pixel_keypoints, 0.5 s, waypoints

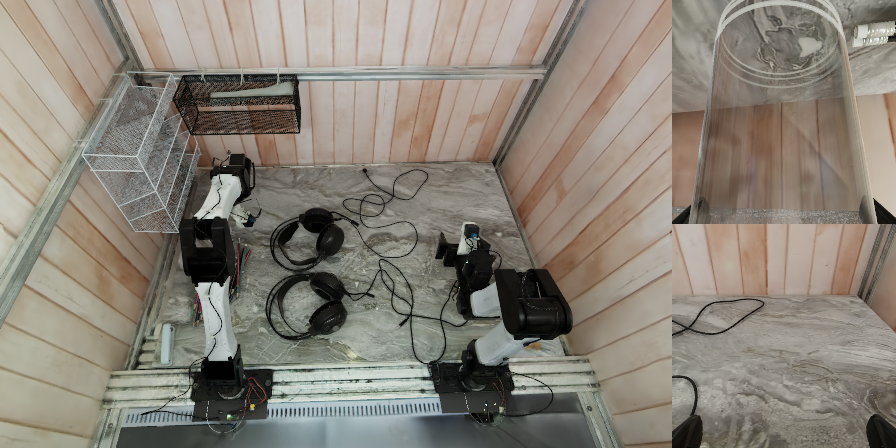R 359 38 1053, 7 -68 73, 100 3 -6, 94. L -386 -36 1088, -70 32 64, -16 80 -58, 87. Camera 986, 0 -57 -82

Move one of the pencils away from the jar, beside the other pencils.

R630567500 L396460494369506494383461498
